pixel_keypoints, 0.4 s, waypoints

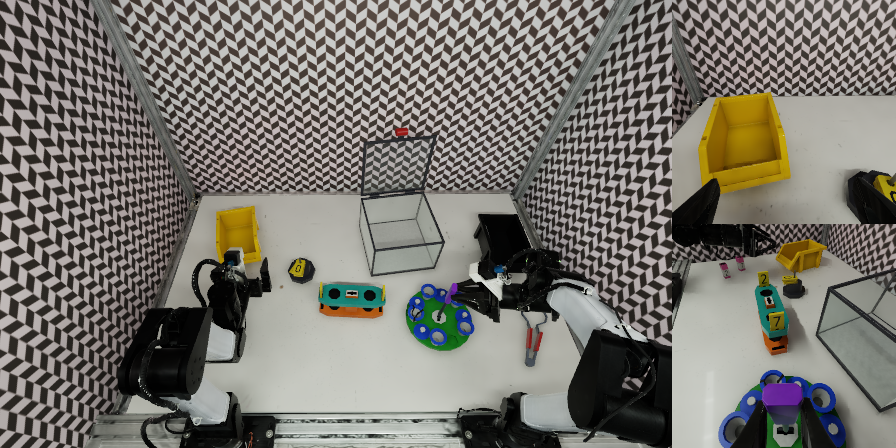R 282 159 792, -88 3 48, 30 -75 59, 21. L -234 102 898, 2 -66 75, 100 0 -2, 94. Camera 886, -1 -63 -77

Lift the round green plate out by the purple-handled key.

R684595443625601481628590471 L401614500
